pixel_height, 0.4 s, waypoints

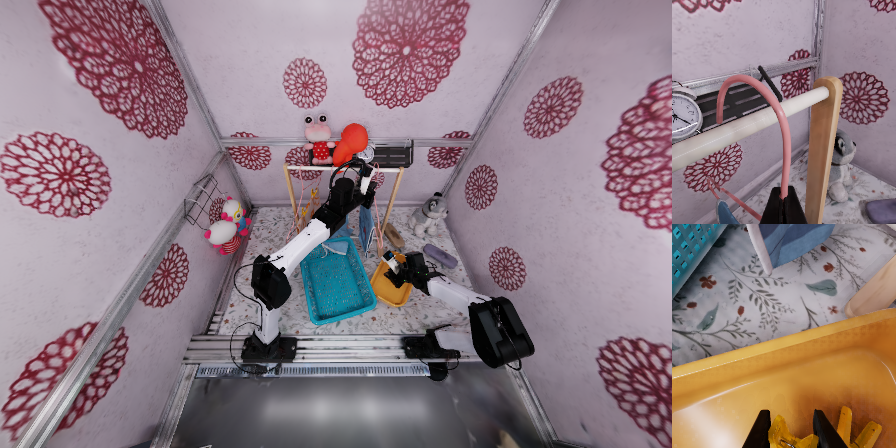R 239 840 398, -42 78 47, 74 -1 68, 27. L 141 476 576, 71 3 71, 71 4 -71, 4. Camera 891, 0 77 63, 100 0 0

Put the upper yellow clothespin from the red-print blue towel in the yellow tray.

R387274049498498502513 L372188390501500499496
